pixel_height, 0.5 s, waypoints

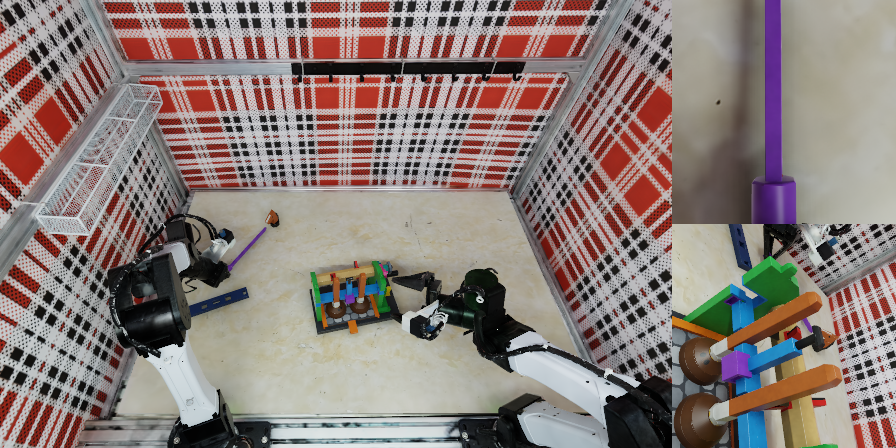R 136 709 369, -90 26 36, 1 -79 61, 78. L -320 859 526, 24 89 39, 88 -3 -48, 16. Camera 886, 0 77 64, 100 0 0

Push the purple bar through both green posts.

R397298177500500500501 L217271088500521503484
